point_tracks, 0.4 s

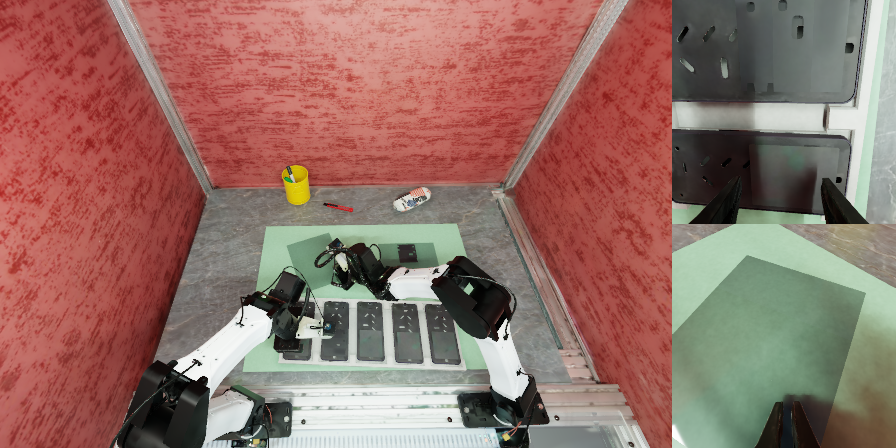R 3 137 985, -55 -5 83, 69 -58 43, 4. L -96 298 824, 22 53 82, -4 84 -54, 57. Camera 883, -2 -61 -79
0: (360.2, 274.3, 0.885)
1: (334.2, 269.7, 0.979)
2: (339.5, 264.8, 0.990)
10: (283.6, 323.9, 0.726)
11: (298.4, 351.3, 0.804)
12: (301.3, 321.4, 0.845)

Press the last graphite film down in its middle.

0: (360.4, 275.0, 0.888)
1: (334.9, 271.2, 0.984)
2: (340.1, 266.4, 0.994)
10: (283.9, 324.4, 0.730)
11: (298.2, 348.4, 0.812)
12: (300.4, 327.1, 0.842)
